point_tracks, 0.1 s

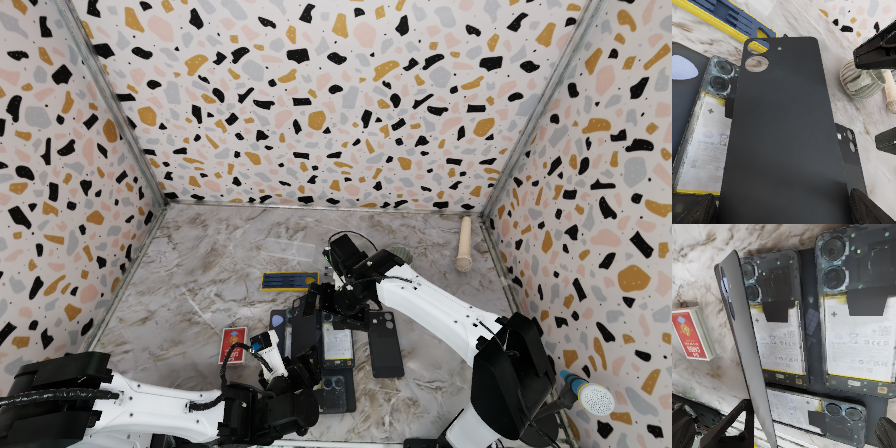R -20 215 743, -43 57 70, 90 36 26, 104. L -80 294 724, 26 -31 92, 81 -45 -38, 78. Camera 831, 3 -68 -74
0: (351.8, 296.1, 0.660)
1: (302.3, 310.1, 0.728)
2: (351.5, 325.7, 0.759)
10: (277.3, 399.3, 0.615)
11: (317.4, 349.3, 0.706)
12: (283.8, 362.5, 0.743)

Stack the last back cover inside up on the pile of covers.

0: (371.2, 291.3, 0.633)
1: (308.8, 295.0, 0.681)
2: (351.8, 317.7, 0.736)
10: (275.3, 395.4, 0.594)
11: (316.9, 341.2, 0.673)
12: (294.2, 357.3, 0.719)
